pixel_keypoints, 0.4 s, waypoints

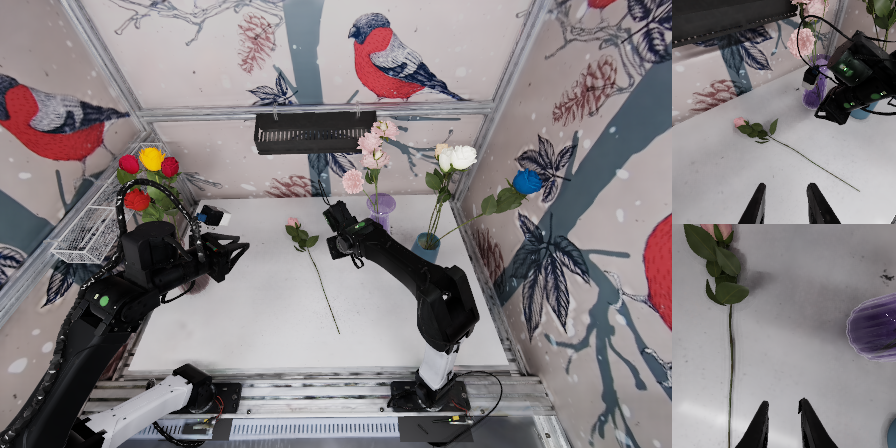R 19 72 872, -11 17 98, 94 -29 16, 25. L -218 45 625, 55 -29 79, 80 45 -39, 30. Camera 871, -2 -64 -77

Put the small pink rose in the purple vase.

R480522580474547557485541558 L353562500412538500397522500
